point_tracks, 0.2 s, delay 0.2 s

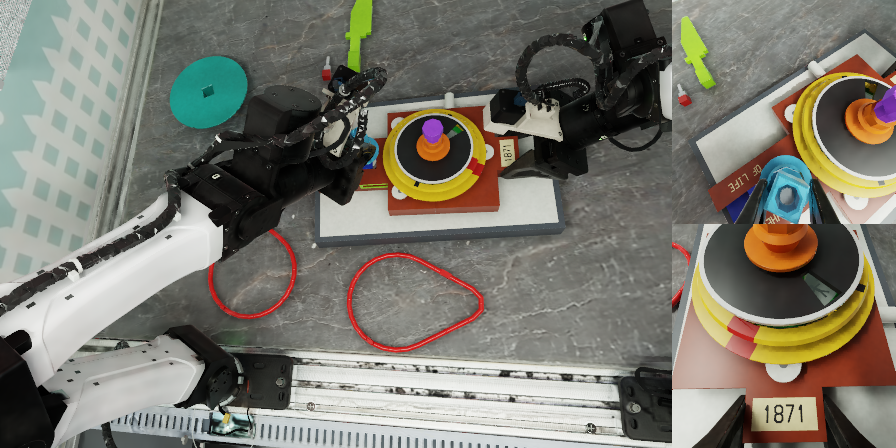R 238 -96 694, -56 24 79, 4 -95 32, 50. L 27 -102 672, 55 -34 76, 78 52 -34, 26. Camera 712, -20 -31 -93
0: (594.3, 118.2, 0.598)
1: (511.6, 177.5, 0.683)
2: (508.3, 131.3, 0.705)
10: (301.5, 170.8, 0.581)
11: (370.3, 155.4, 0.664)
12: (342.8, 139.1, 0.680)

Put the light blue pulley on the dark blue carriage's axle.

0: (594.5, 118.3, 0.598)
1: (510.7, 163.8, 0.689)
2: (509.3, 144.3, 0.698)
10: (307.4, 177.5, 0.600)
11: (371.9, 162.7, 0.685)
12: (346.6, 147.5, 0.700)
